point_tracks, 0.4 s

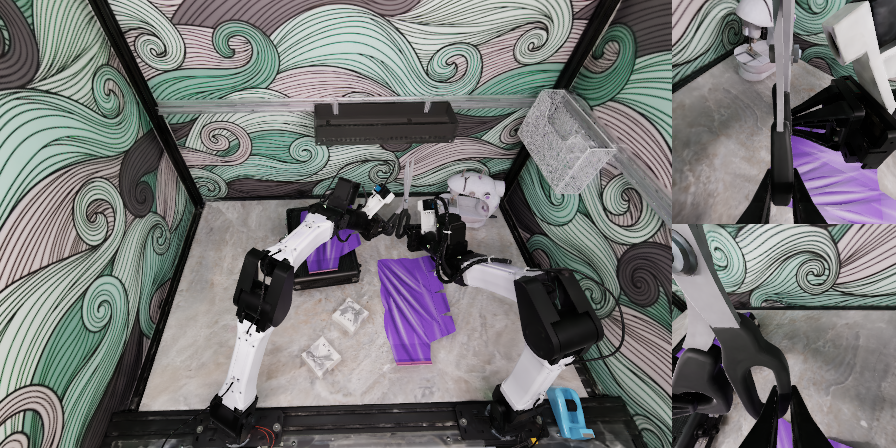R 214 12 955, -41 -36 84, 91 -8 41, 10. L 144 8 926, 81 17 55, 41 50 -76, 16. Camera 884, -1 -64 -77
0: (434.8, 244.7, 0.854)
1: (403.8, 228.3, 0.949)
2: (412.1, 227.5, 0.961)
10: (353.3, 219.7, 0.859)
11: (389.4, 230.2, 0.912)
12: (382.7, 223.8, 0.940)

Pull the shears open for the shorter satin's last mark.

0: (434.0, 244.7, 0.854)
1: (404.0, 229.0, 0.950)
2: (409.5, 228.3, 0.959)
10: (351.7, 216.1, 0.847)
11: (384.2, 229.8, 0.911)
12: (380.5, 226.3, 0.926)
